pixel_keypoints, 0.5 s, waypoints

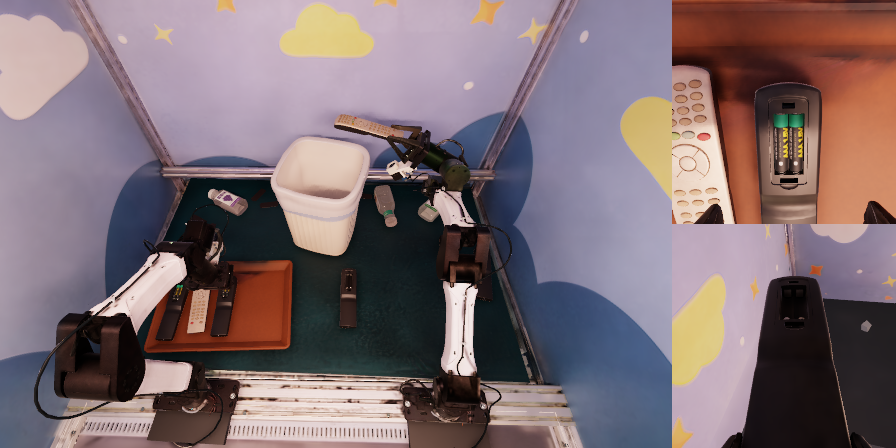R 152 -234 814, -88 -45 -14, -25 70 -67, 48. L -333 166 883, 0 41 91, 100 -3 1, 65. Camera 895, -1 -61 -79

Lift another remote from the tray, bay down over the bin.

R598406504561366487561371521 L367570499397586499370588500
